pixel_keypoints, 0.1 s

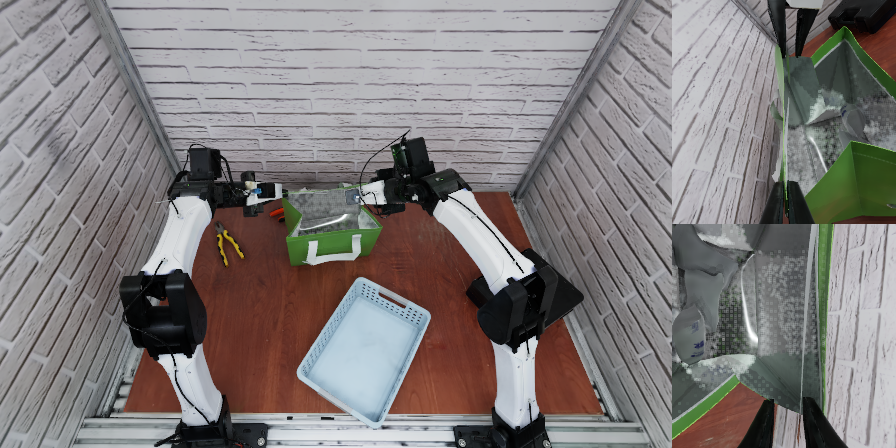R 86 -78 864, -48 -3 88, -13 -99 -10, 18. L -131 -74 835, 85 -8 52, 7 100 4, 2. Camera 886, 1 -63 -78

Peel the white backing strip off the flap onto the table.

R565449500535465500533442500 L396457500446465501446444500
